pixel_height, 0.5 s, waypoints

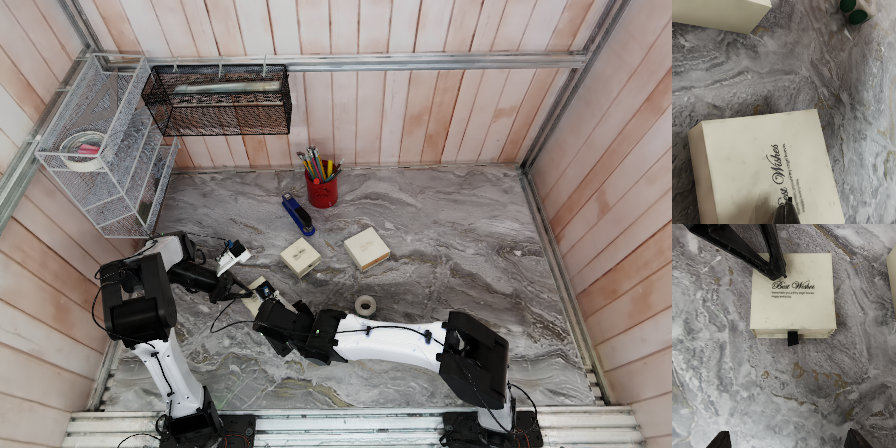R -141 862 314, -42 78 48, 75 -1 66, 60. L -243 916 408, 80 60 -6, 39 -59 -71, 0. Camera 968, -2 83 56, 100 2 0

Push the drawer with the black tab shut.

R294330143499501499501 L242288113500499497554
